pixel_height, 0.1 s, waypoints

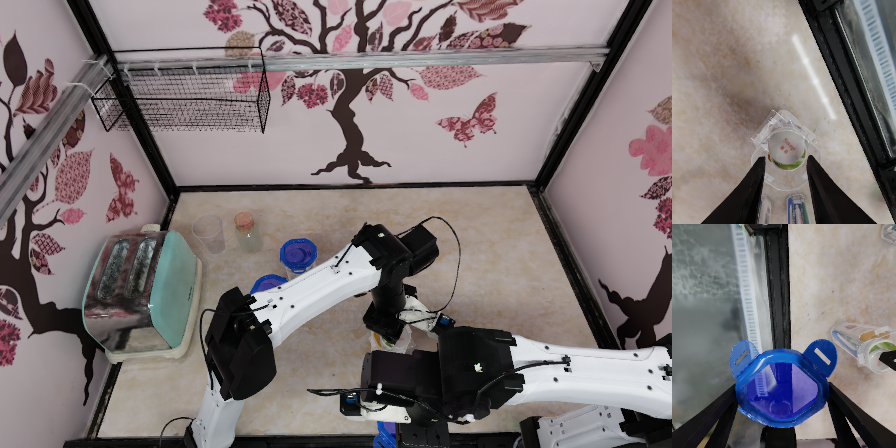R 93 664 150, -16 99 0, 4 0 100, 86. L 101 717 324, 20 97 -13, -49 -1 -87, 43. Camera 882, -2 77 64, 100 2 0

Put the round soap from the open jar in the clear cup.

R405420217500500500493 L397330159500500500499
